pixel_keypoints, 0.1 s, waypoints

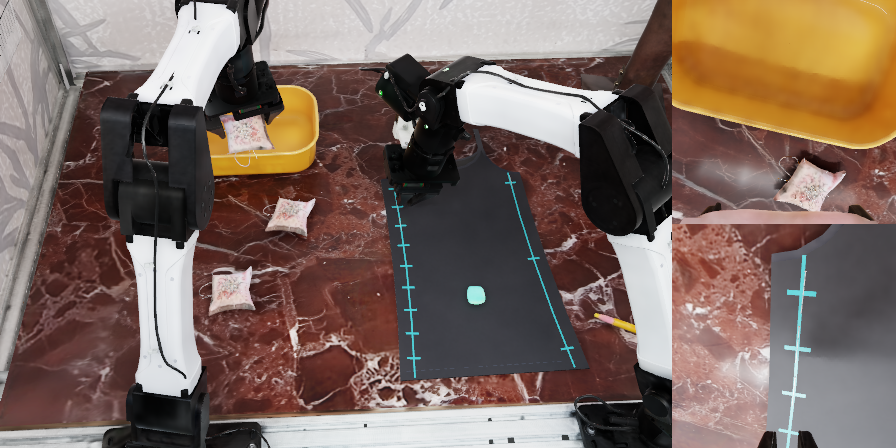R 107 -40 1063, -18 54 82, 98 -1 22, 13. L -136 -149 1029, -1 42 91, 94 -29 14, 63. Camera 883, 0 -61 -79

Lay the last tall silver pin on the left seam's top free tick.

R591390504560465503579464502 L380246527411307525371320530
